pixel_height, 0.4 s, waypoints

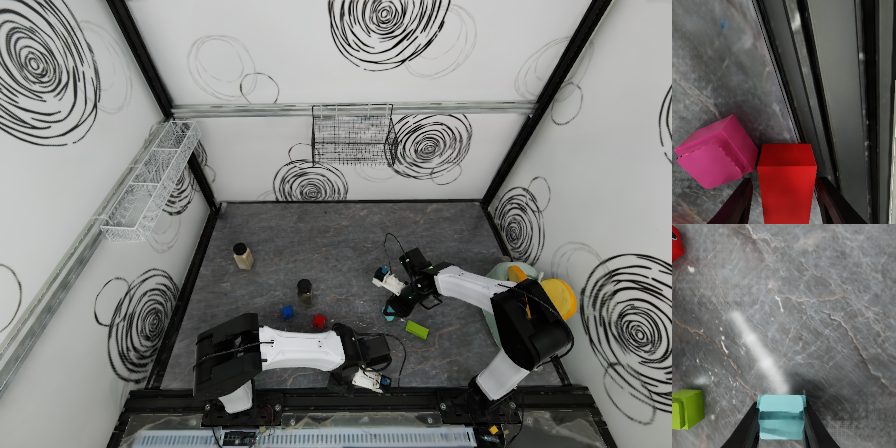R 164 860 382, -48 88 -2, 56 32 76, 31. L 22 870 191, 0 100 0, -28 0 -96, 50. Camera 894, 0 76 65, 100 0 0

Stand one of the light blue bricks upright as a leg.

R375301052530482544469 L344378023500500500499
